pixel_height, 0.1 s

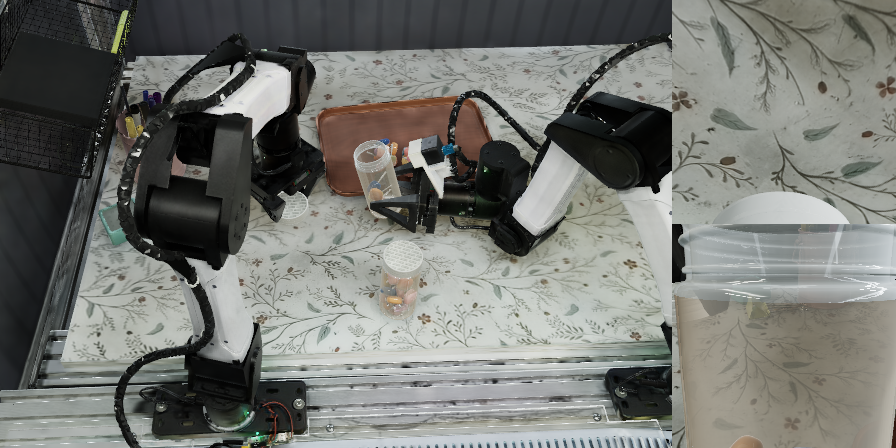R 69 788 722, -99 1 14, 14 1 99, 53. L -71 757 670, 4 100 5, 69 -6 72, 55. Camera 861, 0 77 64, 100 0 0

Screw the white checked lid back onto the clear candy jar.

R381192074500500500460 L314179153489489484459
